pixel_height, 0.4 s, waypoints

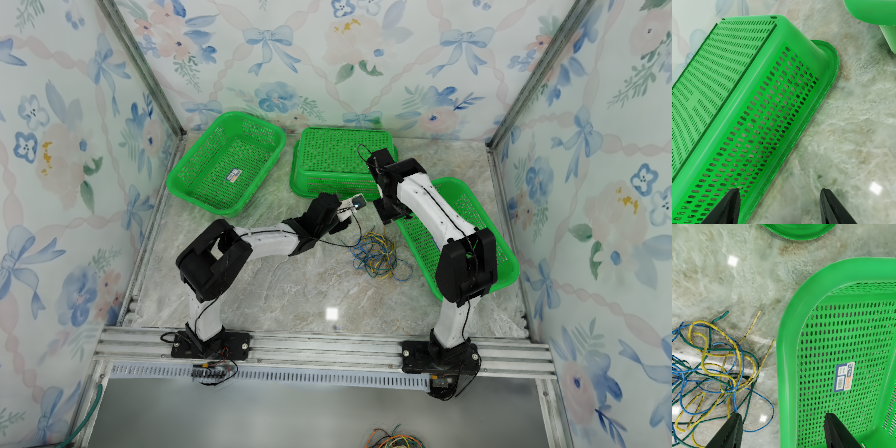R 183 850 474, 21 96 16, 91 -25 34, 50. L 35 890 528, 46 51 73, 50 54 -68, 51. Camera 998, 1 89 46, 100 -2 0

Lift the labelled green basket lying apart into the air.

R398223090499500499502 L342207104497501502501
